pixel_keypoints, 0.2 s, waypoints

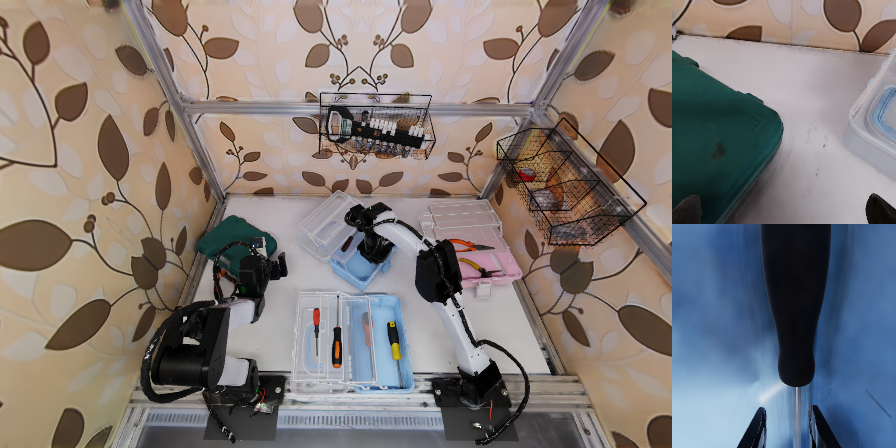R 139 135 983, 16 64 75, 78 39 -50, 21. L -225 110 929, 2 -44 90, 100 -8 -6, 93. Camera 882, 0 -64 -77

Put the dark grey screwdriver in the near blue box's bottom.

R537534522537562514544567518 L424582500450547500417551500
